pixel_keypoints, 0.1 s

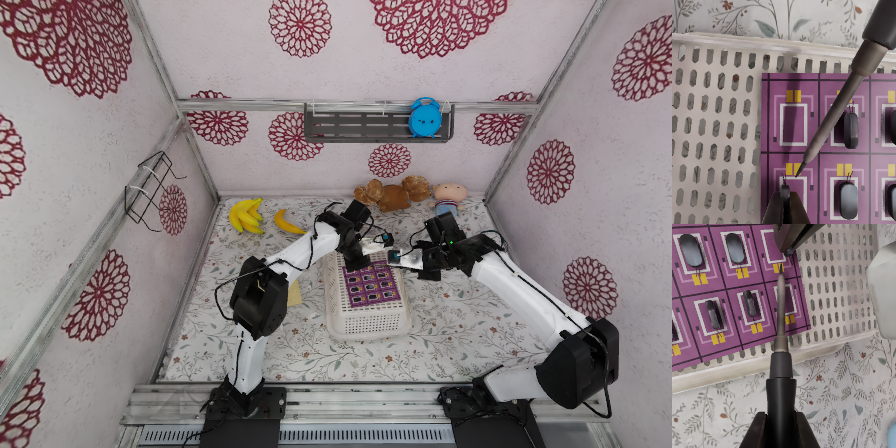R 214 118 825, -33 27 90, 5 -95 30, 15. L 86 121 879, 42 51 76, 18 77 -61, 4. Camera 886, 1 -64 -77

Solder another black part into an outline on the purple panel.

R601551505574566507574556501 L512537506527566508526560501
